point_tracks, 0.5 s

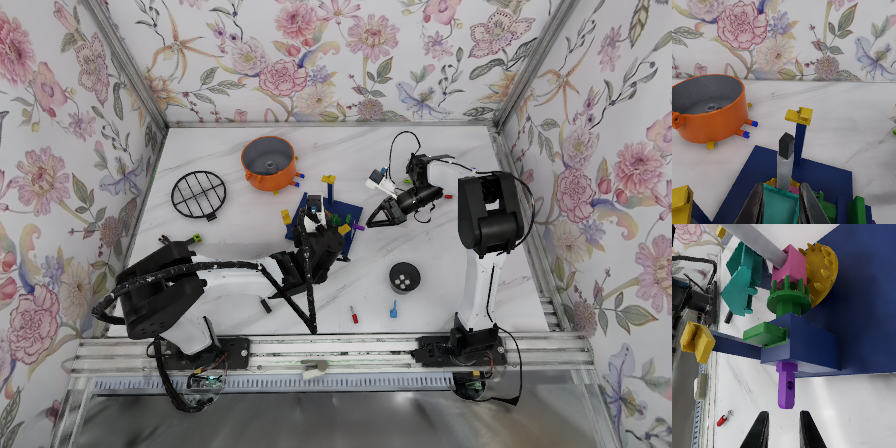R 95 -4 948, -83 48 29, 20 -24 95, 19. L -45 -30 867, 1 -73 69, 100 0 -1, 22. Camera 903, 0 -50 -87
0: (412.0, 200.0, 0.913)
1: (370.9, 224.2, 0.929)
2: (372.5, 220.7, 0.966)
10: (315.2, 250.2, 0.785)
11: (326.3, 211.9, 0.867)
12: (309.0, 211.8, 0.867)

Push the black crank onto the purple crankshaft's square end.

0: (413.6, 200.0, 0.911)
1: (372.6, 224.5, 0.928)
2: (374.3, 221.2, 0.965)
10: (315.2, 250.1, 0.785)
11: (326.1, 211.9, 0.867)
12: (309.2, 211.8, 0.867)
